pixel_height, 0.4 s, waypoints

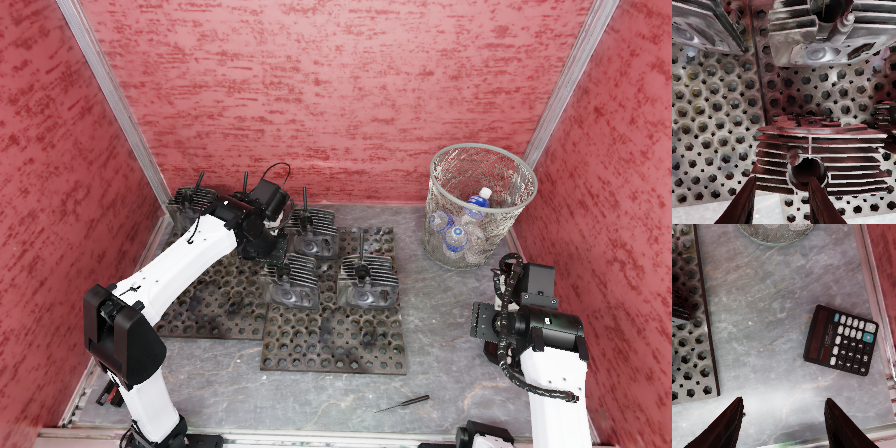R 315 677 337, 10 88 47, 98 0 -21, 55. L -152 679 513, 7 92 38, 98 0 -18, 35. Camera 882, 0 74 67, 100 0 0

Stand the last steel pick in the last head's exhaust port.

R492324205500500500501 L271258215503500499501
